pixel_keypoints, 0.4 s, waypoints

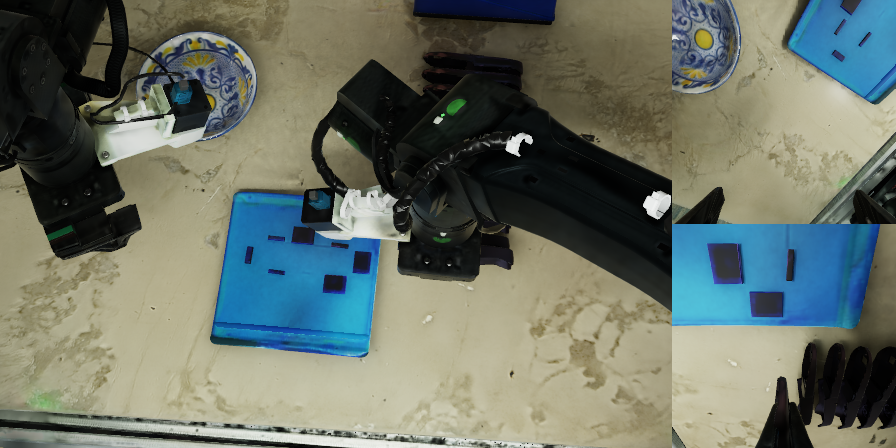R 91 19 824, 4 30 95, 12 -95 30, 7. L -204 -28 767, 4 31 95, 40 87 -30, 91. Camera 860, -4 -31 -95

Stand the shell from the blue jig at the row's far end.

R609473519599550518601519515 L212365500283540498239366501
